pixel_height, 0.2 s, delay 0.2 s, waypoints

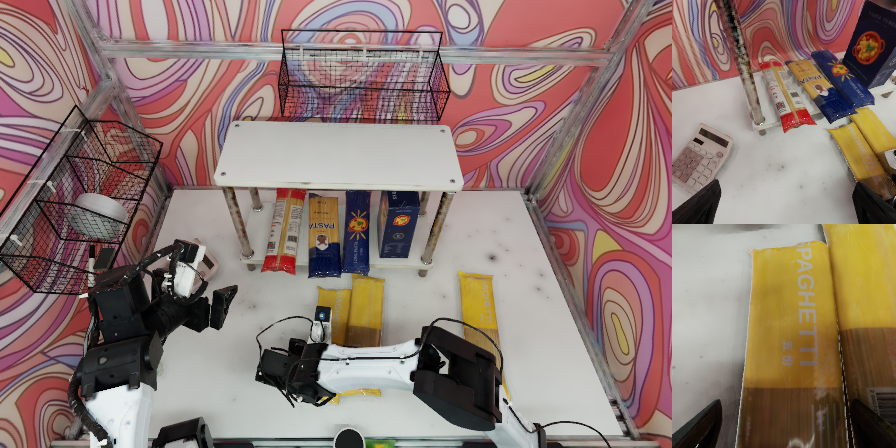R -23 856 337, 10 74 67, 99 0 -14, 90. L -227 626 367, 33 50 80, 92 0 -38, 91. Camera 891, 1 78 63, 100 -1 0

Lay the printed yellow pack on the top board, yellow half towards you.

R323355000495501500501 L210284265498500500501
